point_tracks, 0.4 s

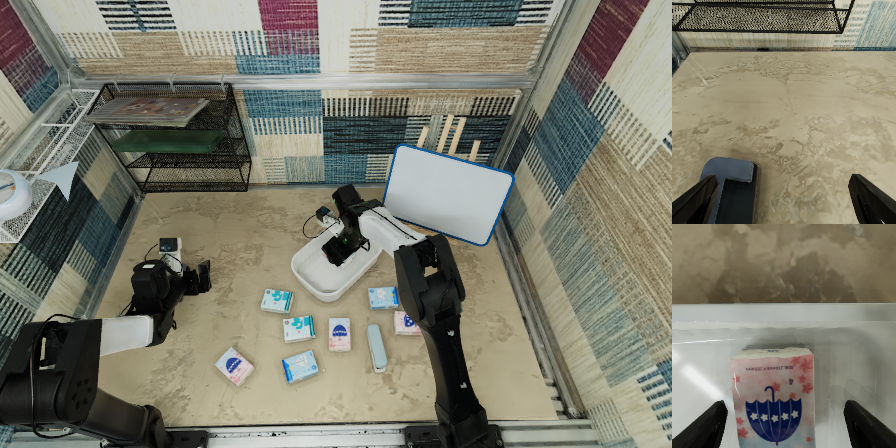R 16 73 1026, -22 39 89, 70 -57 43, 85. L -378 104 934, -1 -42 91, 100 -1 1, 93. Camera 886, -1 -62 -78
0: (353.1, 234.3, 0.919)
1: (328.4, 261.4, 1.004)
2: (354.5, 238.8, 1.049)
10: (169.0, 292.4, 0.825)
11: (210.0, 264.4, 0.935)
12: (165.7, 264.7, 0.933)

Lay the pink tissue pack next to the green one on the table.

0: (351.3, 236.4, 0.928)
1: (326.5, 263.8, 1.011)
2: (352.2, 241.3, 1.058)
10: (169.0, 292.3, 0.825)
11: (210.0, 264.3, 0.935)
12: (165.7, 264.6, 0.933)
